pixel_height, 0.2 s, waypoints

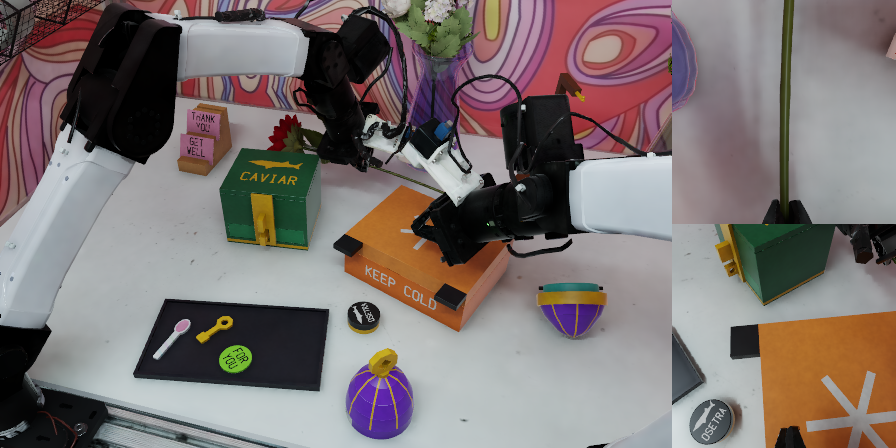R 104 439 526, -57 62 54, 69 0 72, 0. L 42 496 750, 30 90 31, -35 41 -84, 3. Camera 566, 0 64 77, 100 0 0

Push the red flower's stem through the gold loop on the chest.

R421227127500500500500 L340132132504501495497
